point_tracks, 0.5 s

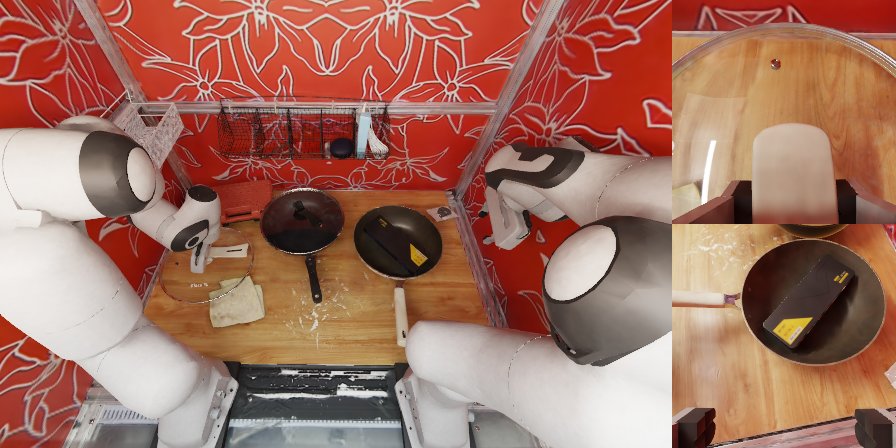R 407 6 759, -28 56 78, 19 -77 61, 78. L -433 97 923, -31 62 72, -6 -77 64, 40. Camera 876, 0 -62 -78
0: (520.5, 198.5, 0.665)
1: (487.9, 240.5, 0.729)
2: (482.8, 212.7, 0.789)
10: (204.5, 231.2, 0.837)
11: (207.5, 245.8, 0.942)
12: (203.2, 260.7, 0.904)

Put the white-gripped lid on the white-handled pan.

0: (520.5, 198.5, 0.665)
1: (487.9, 240.5, 0.729)
2: (482.9, 212.8, 0.789)
10: (206.4, 200.0, 0.713)
11: (211.1, 223.4, 0.813)
12: (208.2, 228.8, 0.800)
